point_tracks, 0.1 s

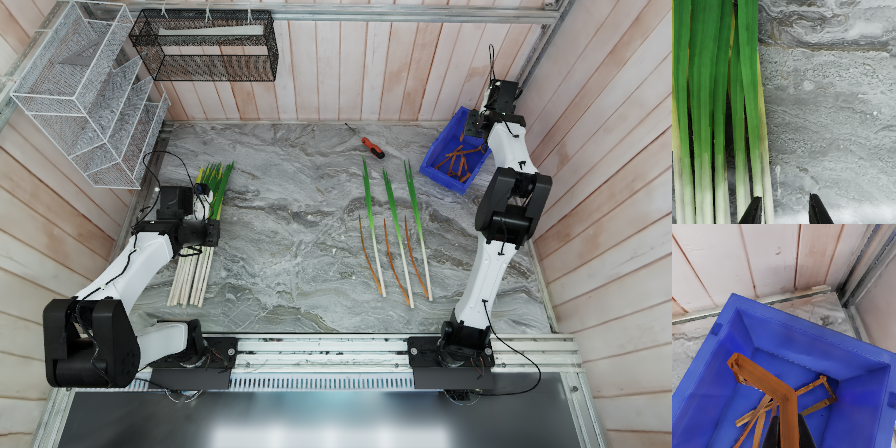R 413 -285 1016, 17 -27 95, 97 21 -12, 4. L -326 18 917, 5 -1 100, 100 7 -5, 27. Camera 895, 1 -48 -88
0: (489.1, 125.4, 0.902)
1: (474.9, 124.5, 1.017)
2: (483.4, 126.0, 1.015)
10: (189.4, 232.6, 0.797)
11: (219.8, 231.5, 0.916)
12: (202.1, 230.2, 0.918)

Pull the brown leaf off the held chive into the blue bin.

0: (483.7, 131.7, 0.894)
1: (464.0, 133.3, 1.014)
2: (482.4, 136.7, 1.008)
10: (222.4, 230.6, 0.788)
11: (246.4, 229.7, 0.908)
12: (227.6, 229.9, 0.908)
